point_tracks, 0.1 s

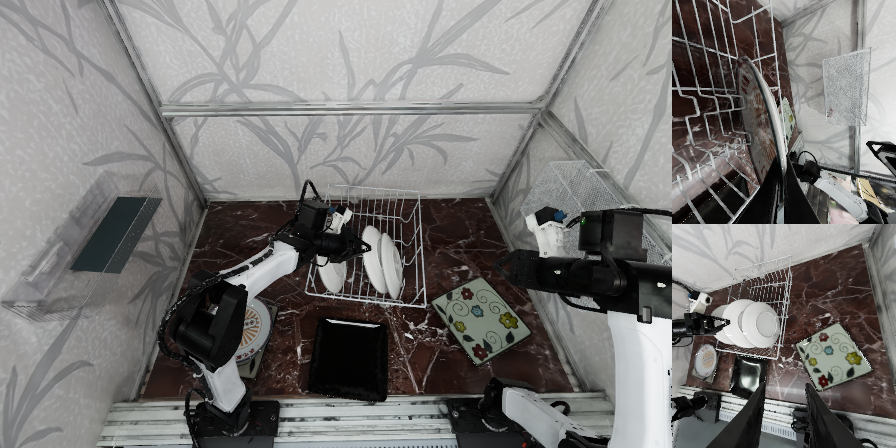R 346 87 612, -26 3 97, 95 19 25, 40. L 81 65 817, 89 13 43, 44 -43 -79, 4. Camera 876, 0 -64 -77
0: (567.5, 275.3, 0.496)
1: (496.1, 265.0, 0.604)
2: (520.2, 269.8, 0.619)
10: (325.6, 243.8, 0.765)
11: (368.5, 246.6, 0.808)
12: (363.9, 249.8, 0.827)

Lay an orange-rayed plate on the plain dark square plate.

0: (567.6, 275.3, 0.495)
1: (496.0, 265.0, 0.604)
2: (520.4, 269.7, 0.619)
10: (312.0, 232.6, 0.729)
11: (359.5, 234.0, 0.761)
12: (356.4, 237.0, 0.778)
